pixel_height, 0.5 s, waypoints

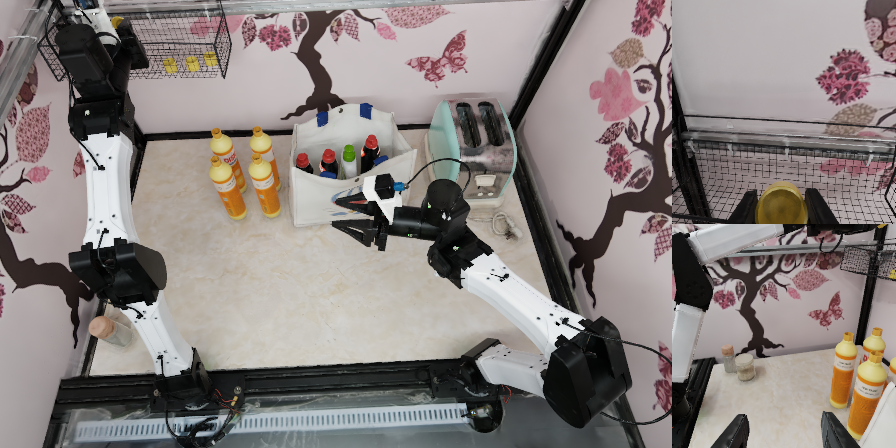R -2 633 386, -99 1 16, 16 2 99, 45. L -419 469 705, -16 0 99, 99 0 16, 27. Camera 962, -2 87 50, 100 2 0

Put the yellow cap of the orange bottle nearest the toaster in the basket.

R341213329500500500501 L130031461494499499473
